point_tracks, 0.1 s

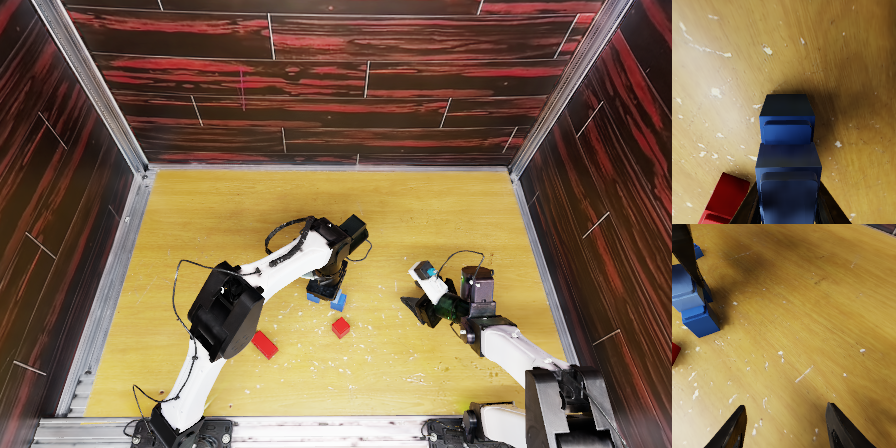R 181 162 959, -61 -16 78, 69 -59 42, 56. L -22 162 979, -4 56 83, 35 -77 53, 31. Camera 970, 3 -54 -84
0: (454.6, 308.5, 0.866)
1: (402.5, 303.1, 0.943)
2: (422.0, 282.0, 0.975)
10: (328.2, 267.9, 0.880)
11: (330.8, 282.1, 0.993)
12: (323.3, 300.1, 0.966)

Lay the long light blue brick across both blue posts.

0: (454.6, 308.6, 0.866)
1: (402.4, 303.3, 0.943)
2: (422.1, 282.0, 0.975)
10: (326.9, 276.0, 0.907)
11: (324.5, 297.1, 1.008)
12: (321.6, 303.8, 0.996)
